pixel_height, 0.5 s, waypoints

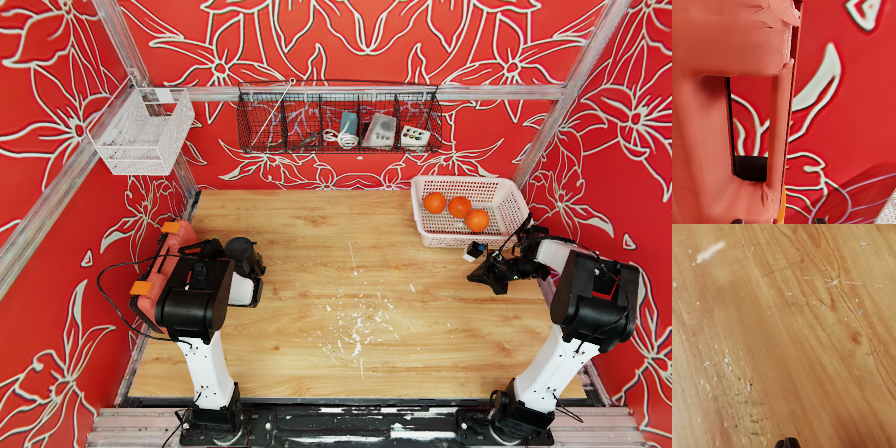R 379 818 486, -59 77 25, 39 1 92, 0. L -379 696 484, -98 -1 19, -1 -100 -7, 27. Camera 876, 0 77 64, 100 0 0

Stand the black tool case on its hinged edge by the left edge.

R472278059 L188257174492500501501
